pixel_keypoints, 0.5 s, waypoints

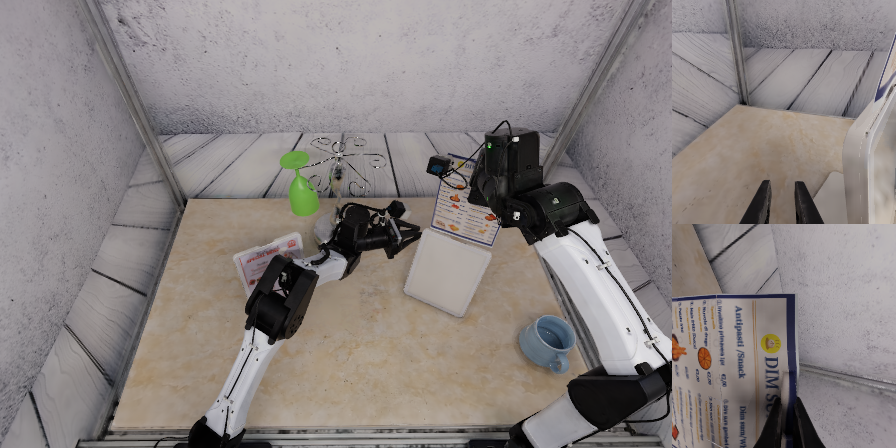R 290 -112 724, 17 -40 90, 17 -89 -43, 8. L 209 22 968, 97 -13 20, 23 72 -66, 16. Camera 903, 0 -66 -75

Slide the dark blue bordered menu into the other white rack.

R658452518642430513646416518 L536522501581518503578507498
